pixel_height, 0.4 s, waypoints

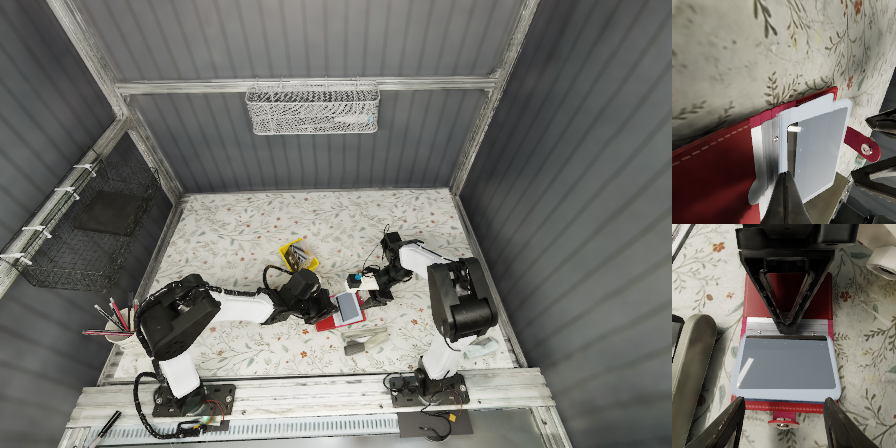R 66 834 384, -63 75 -18, -27 1 96, 54. L -13 866 363, 70 69 19, 67 -72 19, 0. Camera 886, -1 78 63, 100 1 0

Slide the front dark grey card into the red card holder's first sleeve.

R361298052500500500501 L337307026501500499500
